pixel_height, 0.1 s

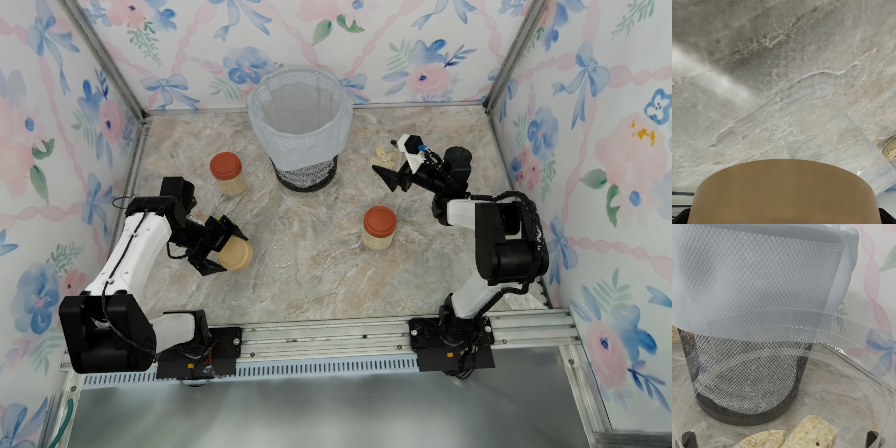R 135 755 592, -80 9 59, 58 -13 81, 84. L -240 825 357, 51 86 5, 56 -38 73, 86. Camera 938, 1 88 47, 100 -1 0

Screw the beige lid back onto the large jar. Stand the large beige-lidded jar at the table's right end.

R380160207513515489487 L239236156515490474488
